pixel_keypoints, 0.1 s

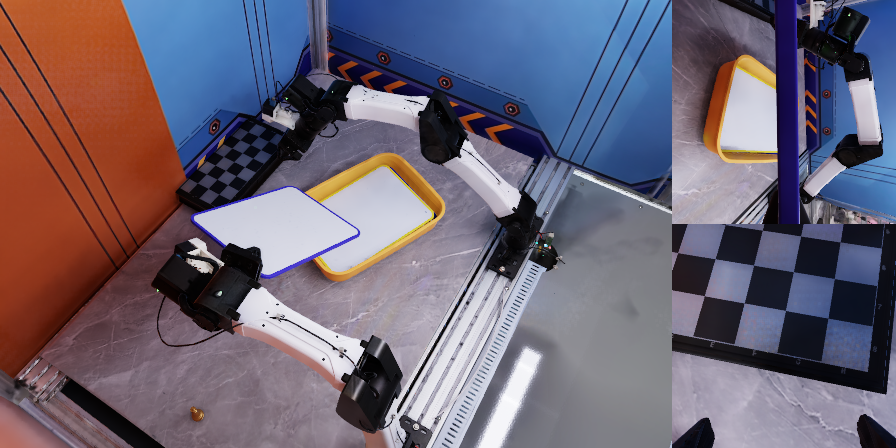R -123 -202 1456, -52 33 79, 36 -75 55, 79. L -148 54 1017, 23 -45 86, 28 -82 -50, 6. Camera 1175, -1 -56 -83

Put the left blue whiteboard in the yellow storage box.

R474339489441389488459348490 L409574502437512499435525497
